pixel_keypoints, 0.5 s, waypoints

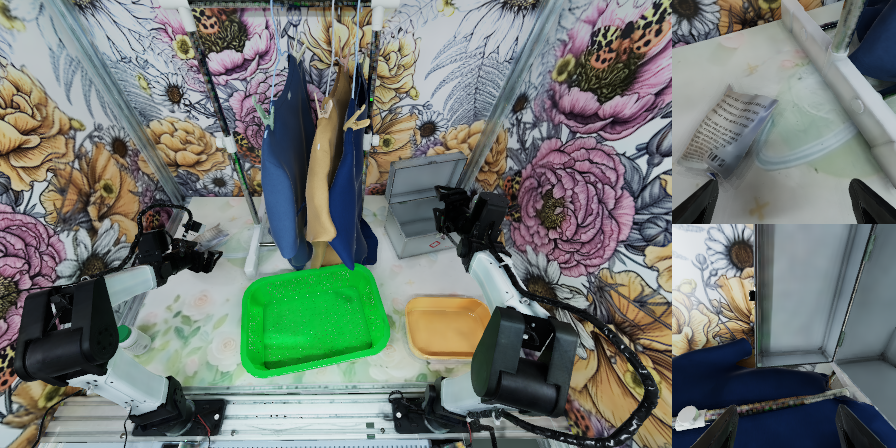R 286 -68 751, -23 -55 80, 14 79 59, 70. L -415 82 861, 25 -18 95, 93 31 -19, 93. Camera 795, 0 -65 -76

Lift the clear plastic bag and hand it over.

R643538401608482437615527427 L330497582369529540355501578
